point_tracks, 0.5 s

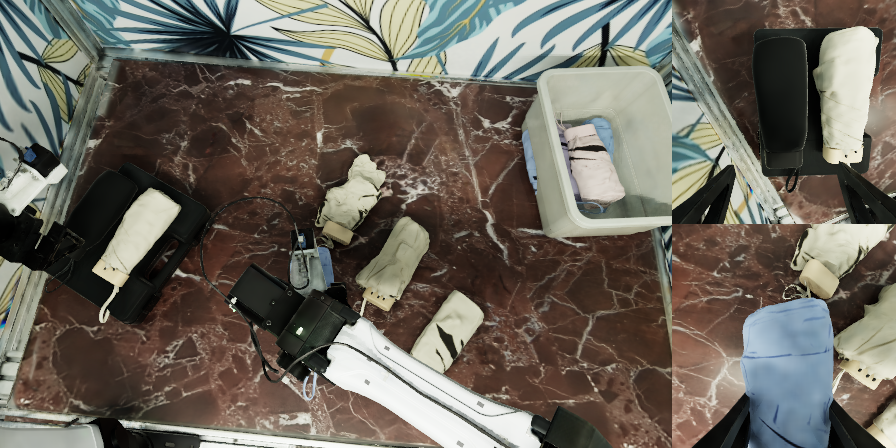R -35 118 675, 0 -4 100, 99 -11 0, 57. L -428 6 646, 16 7 98, 86 47 -17, 93. Camera 764, 0 -32 -95
0: (309.4, 319.6, 0.555)
1: (289.6, 302.1, 0.675)
2: (338.1, 296.6, 0.674)
10: (-28.0, 221.7, 0.528)
11: (79.8, 246.1, 0.637)
12: (23.3, 210.4, 0.656)

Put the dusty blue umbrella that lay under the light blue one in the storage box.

0: (372.1, 287.6, 0.513)
1: (340.9, 269.3, 0.633)
2: (388.3, 264.2, 0.632)
10: (-28.1, 221.5, 0.528)
11: (79.6, 246.2, 0.637)
12: (22.9, 210.4, 0.656)
